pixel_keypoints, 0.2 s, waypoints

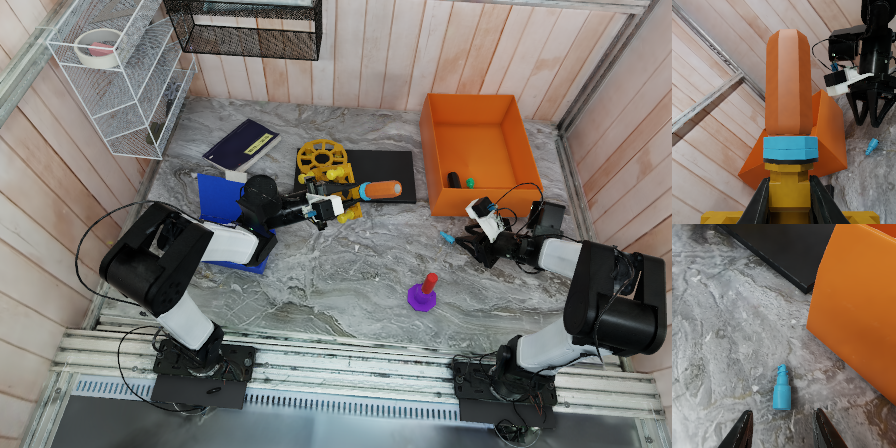R 301 27 967, -61 -17 77, 68 -62 40, 39. L 36 -61 821, 96 -26 8, 23 95 21, 22. Camera 894, 1 -52 -85

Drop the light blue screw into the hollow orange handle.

R676535500622529501634509499 L459477500519461497516447503
